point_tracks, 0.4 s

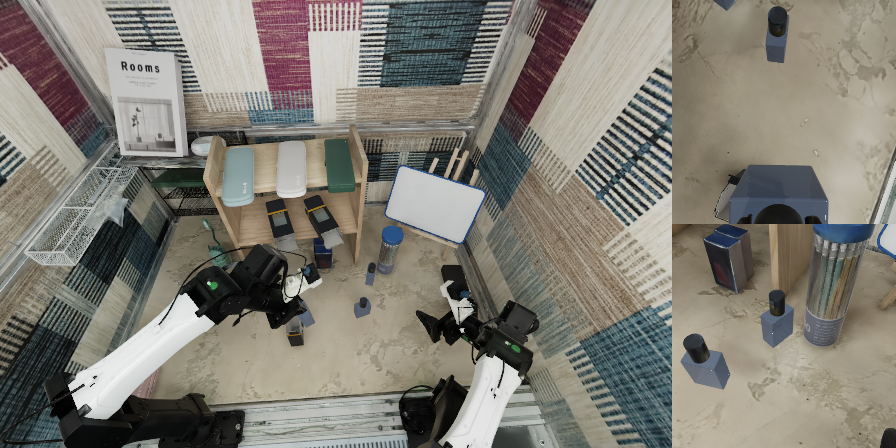R 250 206 727, -52 -31 79, 82 -45 37, 92. L -87 195 680, 51 36 78, 44 66 -60, 23. Camera 900, 0 -64 -77
0: (476.7, 333.3, 0.632)
1: (418.1, 317.0, 0.707)
2: (448.4, 292.9, 0.748)
10: (264.0, 297.5, 0.586)
11: (302.9, 313.1, 0.667)
12: (296.4, 298.2, 0.692)

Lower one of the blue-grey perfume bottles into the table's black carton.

0: (476.6, 333.4, 0.632)
1: (418.0, 317.1, 0.707)
2: (448.3, 293.0, 0.748)
10: (234.1, 293.8, 0.587)
11: (275.4, 312.6, 0.665)
12: (273.6, 297.5, 0.687)
